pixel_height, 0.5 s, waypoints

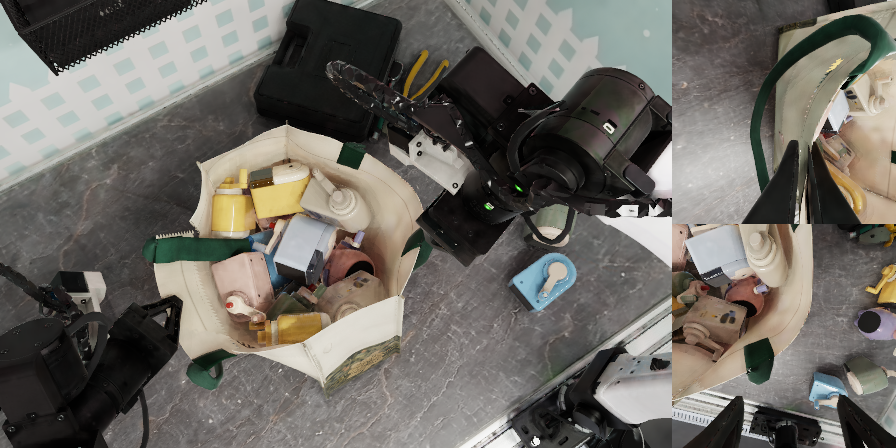R 130 556 215, -15 98 14, 65 -1 76, 68. L -192 633 128, 27 62 74, 60 -71 37, 5. Camera 820, 0 94 35, 100 0 0

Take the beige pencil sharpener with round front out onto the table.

R388208260512492493499 L171309187500500500495
